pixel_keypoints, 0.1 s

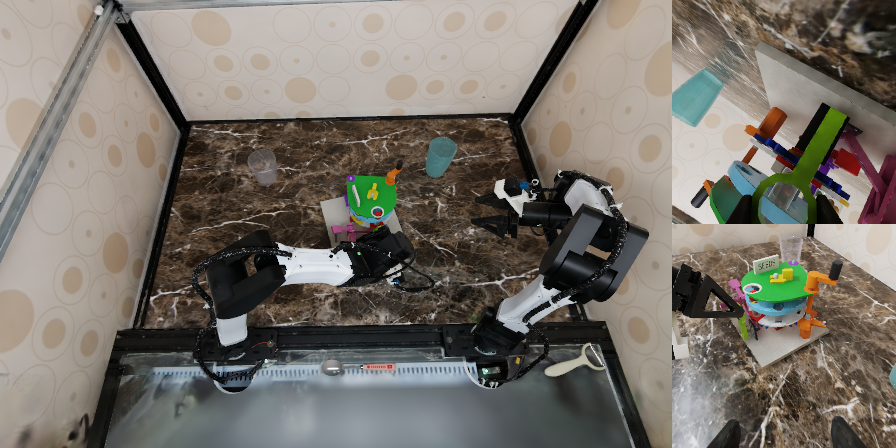R 345 -32 852, -86 -9 50, 34 -84 43, 58. L 114 22 921, 22 -43 88, -81 42 41, 38. Camera 923, -2 -47 -88

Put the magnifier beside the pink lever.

R699486500639502498645459502 L538546502540514493546509510
